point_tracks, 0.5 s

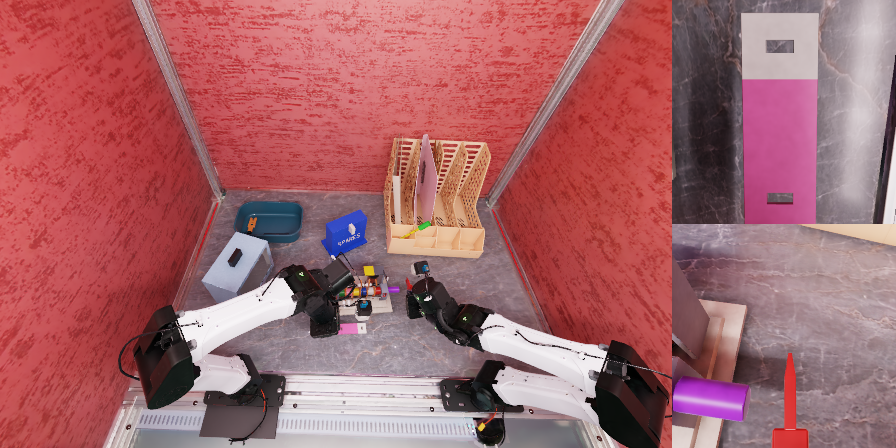R 225 201 842, -15 -12 98, 98 -14 13, 11. L -6 264 743, 28 62 74, 6 75 -65, 14. Camera 872, 2 -63 -77
0: (432.4, 309.8, 0.724)
1: (407.7, 293.7, 0.840)
2: (417.8, 291.9, 0.844)
10: (318.4, 307.5, 0.655)
11: (333.8, 332.8, 0.732)
12: (333.2, 319.9, 0.754)

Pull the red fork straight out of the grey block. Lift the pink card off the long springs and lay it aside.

0: (431.6, 293.5, 0.780)
1: (405.1, 281.6, 0.892)
2: (412.6, 279.0, 0.898)
10: (309.7, 314.4, 0.699)
11: (327.5, 334.0, 0.780)
12: (327.3, 326.7, 0.793)
